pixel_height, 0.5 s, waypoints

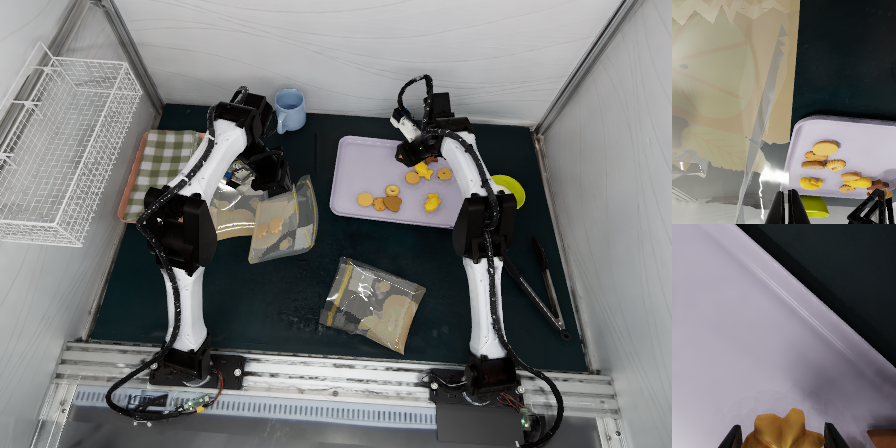R 206 901 693, -32 86 40, 80 2 60, 40. L -100 818 524, 44 90 -7, 6 5 100, 2. Camera 961, 2 88 47, 100 -2 0

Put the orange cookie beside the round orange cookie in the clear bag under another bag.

R405153063501500499497 L287188143500500500498
